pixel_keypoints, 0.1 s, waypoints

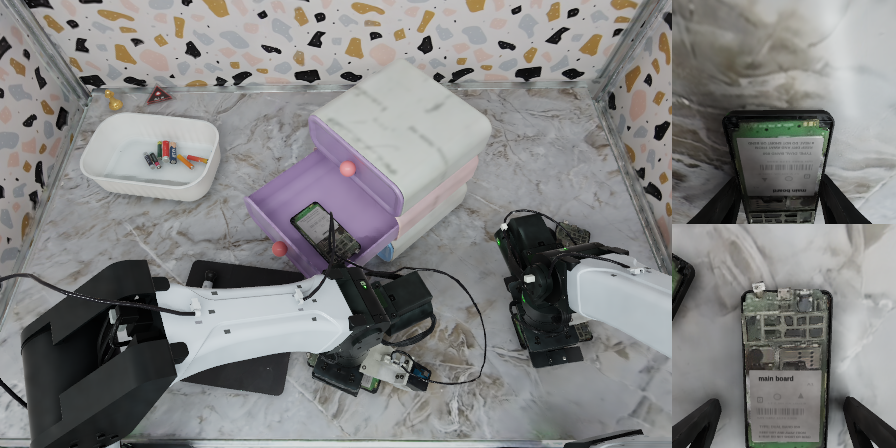R 322 160 688, 34 41 84, 13 87 -48, 88. L 18 210 667, 0 50 87, -38 80 -46, 57. Camera 697, -2 -50 -87

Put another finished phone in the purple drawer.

R709625496693604497718708492 L514673498509718515518686486
